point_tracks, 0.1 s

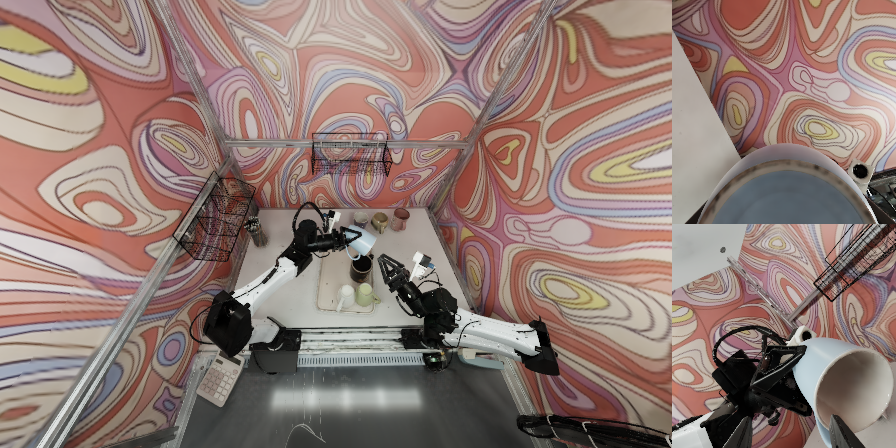R 152 114 606, -59 -77 23, 39 -2 92, 46. L 72 49 690, 97 -14 18, 13 -32 -94, 78. Camera 903, 1 -63 -77
0: (408.4, 291.0, 0.578)
1: (381.3, 261.4, 0.576)
2: (384.5, 257.4, 0.637)
10: (323.3, 242.6, 0.668)
11: (358.8, 233.8, 0.644)
12: (352.8, 240.6, 0.736)

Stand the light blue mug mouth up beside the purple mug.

0: (408.2, 290.9, 0.577)
1: (380.8, 261.5, 0.575)
2: (384.2, 257.4, 0.636)
10: (324.3, 242.2, 0.642)
11: (357.8, 228.7, 0.625)
12: (356.8, 233.9, 0.677)
